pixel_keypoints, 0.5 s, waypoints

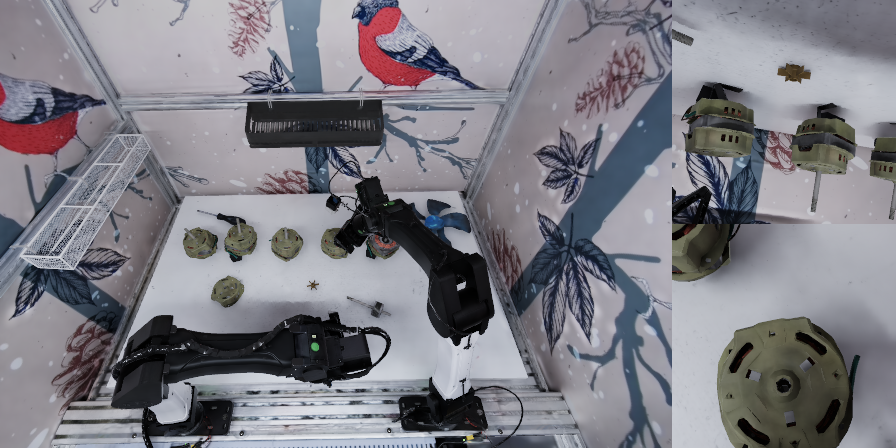R 30 23 908, -44 21 87, 55 -71 45, 93. L -45 227 741, -7 -18 98, -97 26 -2, 63. Camera 880, -1 -64 -77

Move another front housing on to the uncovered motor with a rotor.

R520505557492535553509498546 L482684500464649500499633500
